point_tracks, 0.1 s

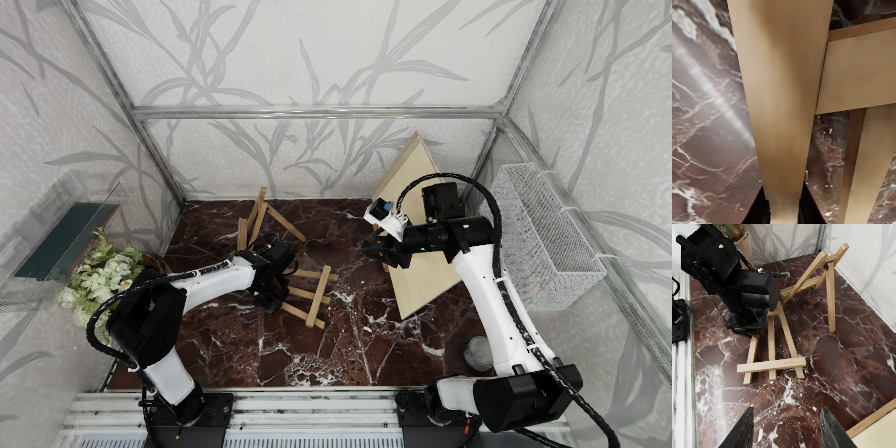R 82 49 681, -77 15 63, 35 -72 60, 45. L -169 238 887, 10 58 81, 42 -76 49, 18. Camera 880, 0 -64 -77
0: (421.2, 238.9, 0.605)
1: (367.7, 256.3, 0.661)
2: (375.6, 234.7, 0.700)
10: (268.1, 287.4, 0.789)
11: (282.7, 297.9, 0.896)
12: (276.1, 309.3, 0.877)

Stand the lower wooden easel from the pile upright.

0: (421.1, 238.8, 0.605)
1: (367.7, 256.4, 0.661)
2: (375.6, 234.6, 0.700)
10: (265.3, 282.0, 0.765)
11: (283.7, 288.1, 0.876)
12: (278.6, 294.8, 0.870)
